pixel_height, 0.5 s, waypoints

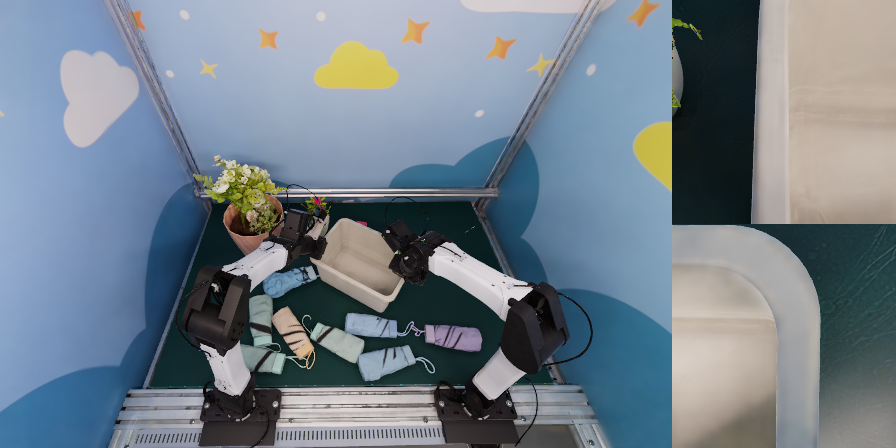R 221 755 456, 14 92 36, 84 8 -54, 14. L -38 763 568, 47 69 56, 83 -13 -54, 14. Camera 898, 1 76 65, 100 -1 0

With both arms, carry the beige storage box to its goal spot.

R435254203504486500486 L342228205503488501486
